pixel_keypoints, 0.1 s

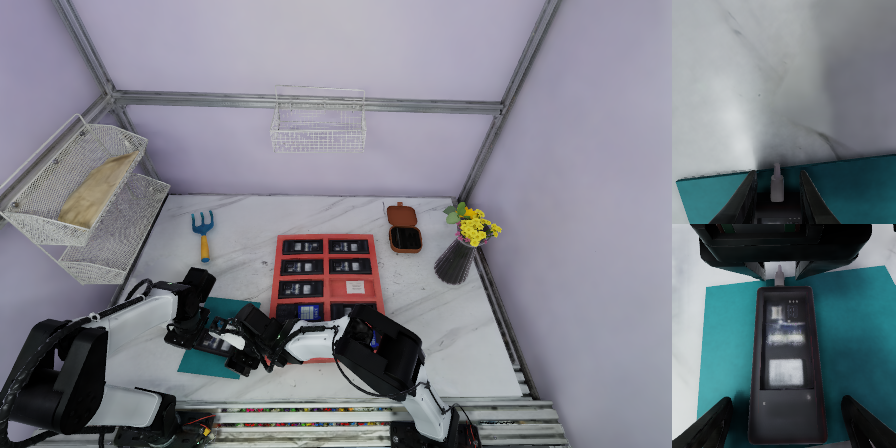R -259 320 822, -69 33 64, 24 -73 64, 82. L -388 297 835, -29 59 76, 22 -73 65, 32. Camera 862, 3 -65 -76

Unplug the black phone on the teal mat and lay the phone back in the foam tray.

R425675498393709501408656495 L352642500359655497351679503
